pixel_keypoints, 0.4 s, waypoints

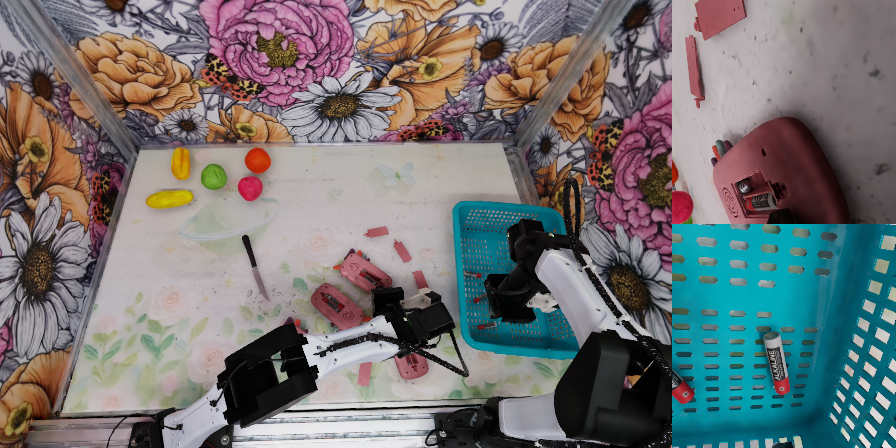R 342 197 773, -4 63 77, 3 77 -63, 0. L 104 156 839, -12 -35 93, 11 93 36, 0. Camera 843, 1 -48 -88

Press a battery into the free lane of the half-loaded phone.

R680598515657634511660647511 L556649518541611517541600518
